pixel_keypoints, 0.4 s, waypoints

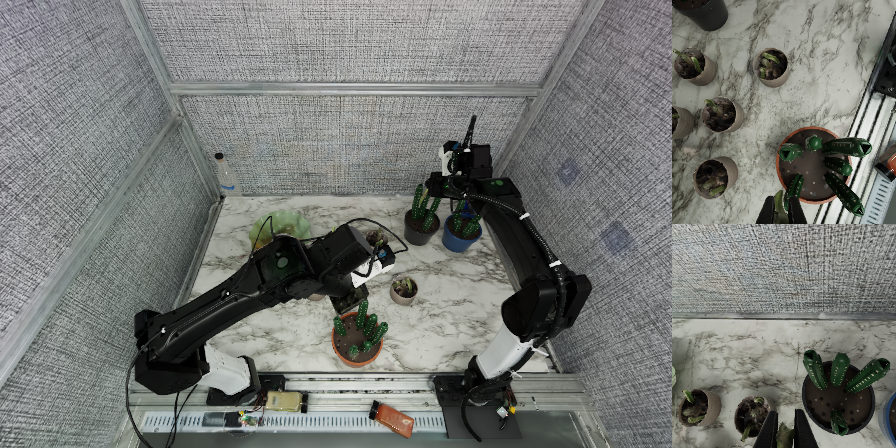R 280 -120 826, -24 -20 95, 97 4 26, 10. L 49 140 609, 47 31 82, 39 76 -51, 9. Camera 876, 1 -64 -77

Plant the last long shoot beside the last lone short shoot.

R584493476551485466557482468 L478552717499553710492547696
